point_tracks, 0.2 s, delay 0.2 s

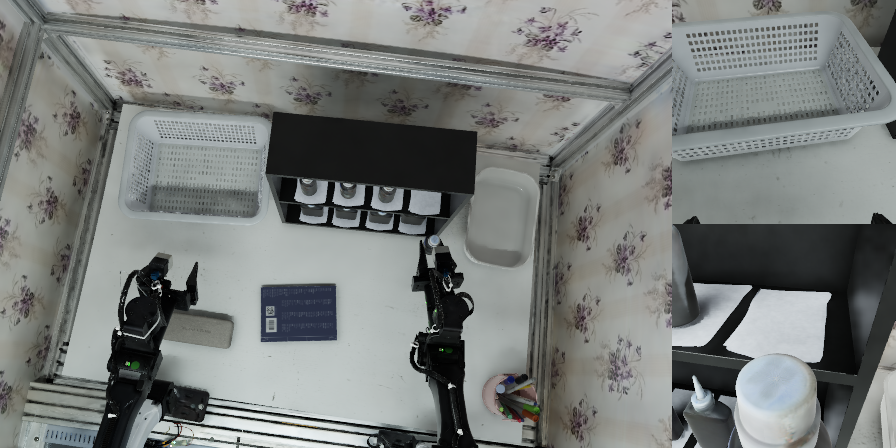R 204 47 1290, -7 -91 41, 100 -7 1, 35. L -340 87 1297, 17 -77 61, 98 19 -4, 74. Camera 1481, 1 -23 -97
0: (439.6, 300.1, 1.241)
1: (419.0, 246.9, 1.290)
2: (444.5, 245.1, 1.290)
10: (157.7, 312.5, 1.224)
11: (199.0, 268.7, 1.296)
12: (156.3, 260.1, 1.299)

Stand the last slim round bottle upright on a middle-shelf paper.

0: (425.6, 297.7, 1.185)
1: (413.9, 240.7, 1.236)
2: (438.5, 242.6, 1.235)
10: (157.7, 312.6, 1.224)
11: (199.0, 268.7, 1.296)
12: (156.4, 260.1, 1.299)
